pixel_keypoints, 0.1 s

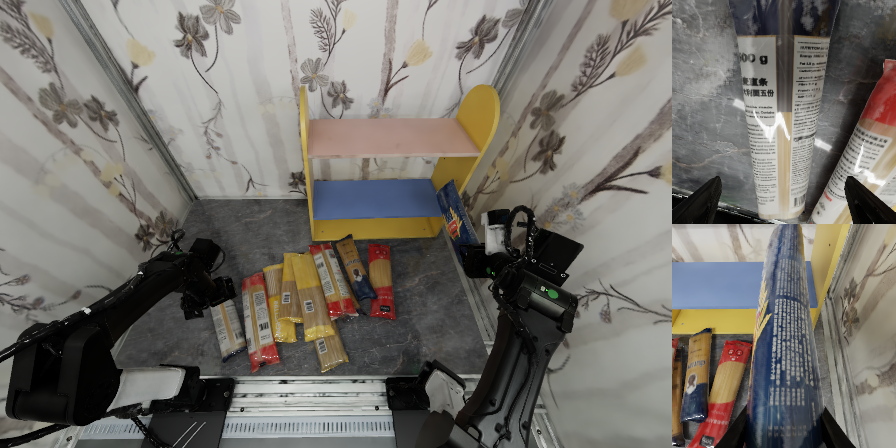R 328 59 590, -5 -28 96, 100 -2 5, 38. L -357 246 725, -1 65 76, 86 -38 34, 91. Camera 800, 1 -64 -77

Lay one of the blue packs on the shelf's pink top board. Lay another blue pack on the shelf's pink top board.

R680559445635526457644526454 L369599531401611526368636533
